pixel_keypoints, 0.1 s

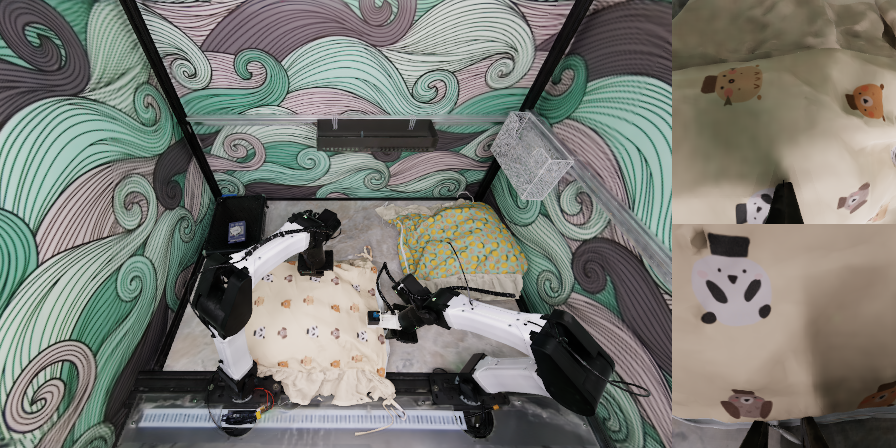R 151 322 816, -46 59 67, -1 -75 66, 23. L -53 157 852, 7 60 79, 100 -4 -5, 0. Camera 866, -1 -66 -75

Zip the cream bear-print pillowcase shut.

R573618532549648535548633526 L478554524484587514478586513
